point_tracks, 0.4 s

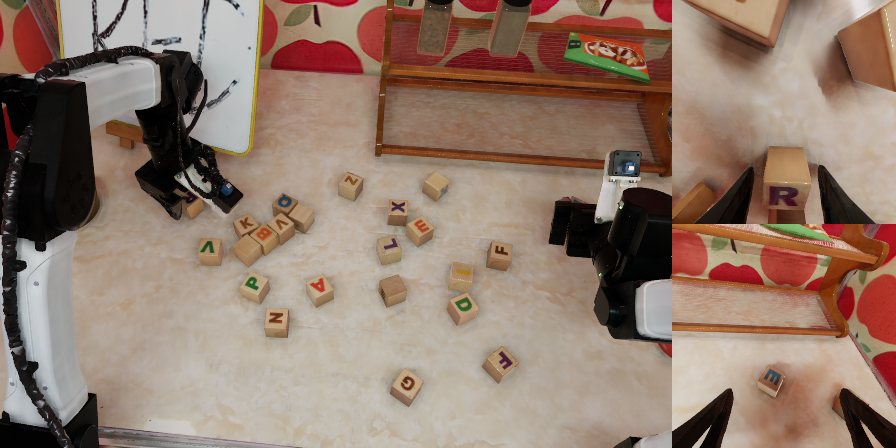R 375 -24 791, 24 -49 84, 97 7 -24, 95. L -234 -38 880, -2 59 80, -57 66 -50, 52. Camera 712, 1 -59 -81
0: (616.5, 251.8, 0.690)
1: (558.0, 204.4, 0.804)
2: (645.9, 209.5, 0.777)
10: (170.4, 145.8, 0.783)
11: (171.1, 214.5, 0.862)
12: (202.9, 185.4, 0.897)

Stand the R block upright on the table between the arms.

0: (616.5, 251.7, 0.690)
1: (558.0, 204.3, 0.804)
2: (645.9, 209.4, 0.777)
10: (171.5, 147.8, 0.786)
11: (171.5, 215.8, 0.865)
12: (203.7, 187.0, 0.901)
